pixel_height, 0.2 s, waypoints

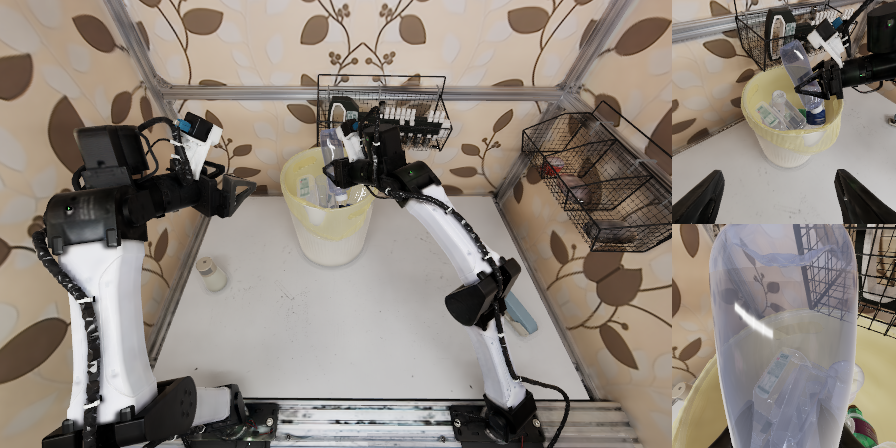R -8 469 569, -66 41 63, 75 25 62, 43. L -192 350 396, 53 42 74, 82 -1 -57, 80. Camera 802, 0 77 63, 100 0 0

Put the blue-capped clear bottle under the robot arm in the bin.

R330184279488489494483 L234179451500500500499
